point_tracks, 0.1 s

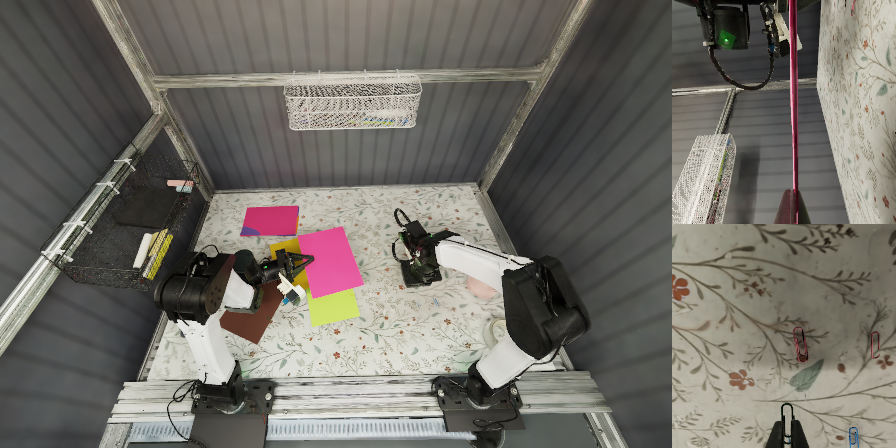R 246 178 830, 8 51 85, 99 -13 -1, 6. L -79 105 798, 94 -27 19, 0 57 82, 1. Camera 821, -3 -62 -79
0: (423.5, 267.1, 0.728)
1: (411.5, 282.3, 0.830)
2: (419.8, 281.2, 0.830)
10: (269.5, 271.5, 0.776)
11: (309.8, 260.8, 0.807)
12: (309.2, 257.6, 0.790)

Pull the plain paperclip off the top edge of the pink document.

0: (428.5, 278.1, 0.700)
1: (413.7, 289.3, 0.806)
2: (420.5, 288.4, 0.807)
10: (266.1, 271.1, 0.789)
11: (304.4, 258.7, 0.836)
12: (304.0, 254.9, 0.821)
